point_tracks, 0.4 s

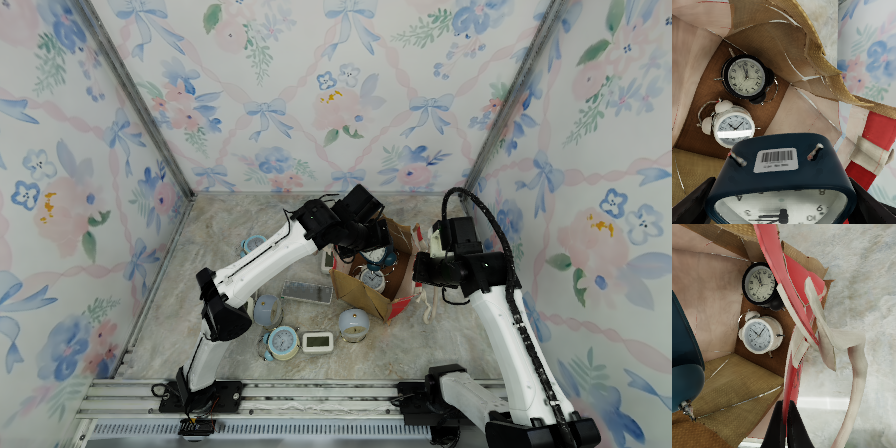R 211 117 723, -19 17 97, 96 24 14, 4. L 94 51 746, 50 23 84, 85 -31 -42, 87. Camera 884, 0 -63 -78
0: (447.1, 270.1, 0.607)
1: (415.9, 269.9, 0.721)
2: (424.5, 271.9, 0.725)
10: (351.5, 234.6, 0.646)
11: (391.9, 237.8, 0.723)
12: (354.3, 249.6, 0.769)

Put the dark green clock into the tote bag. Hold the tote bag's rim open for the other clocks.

0: (447.0, 270.0, 0.607)
1: (416.5, 270.0, 0.721)
2: (423.8, 271.7, 0.724)
10: (358.1, 246.9, 0.709)
11: (382.0, 257.0, 0.803)
12: (359.5, 262.3, 0.821)
